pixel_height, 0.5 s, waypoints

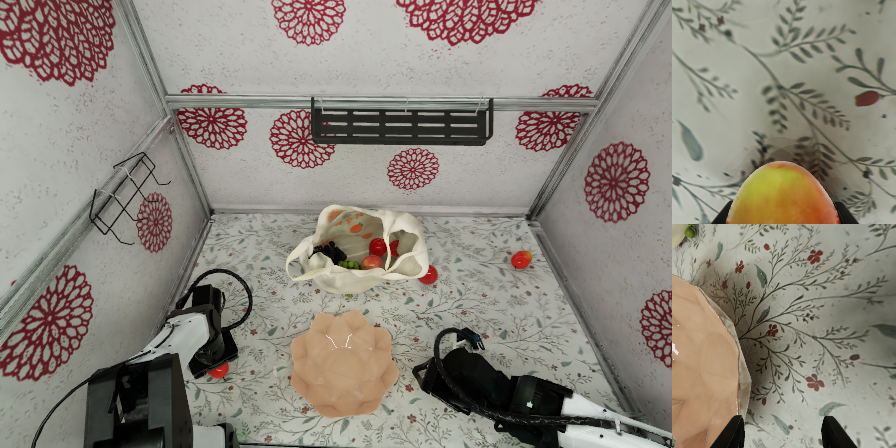R 184 728 255, -40 78 49, 78 56 -26, 44. L -302 796 314, -18 98 7, 83 11 55, 49. Camera 818, -1 71 70, 100 1 0

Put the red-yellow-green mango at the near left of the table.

R427377090500500500501 L216362025501500500460
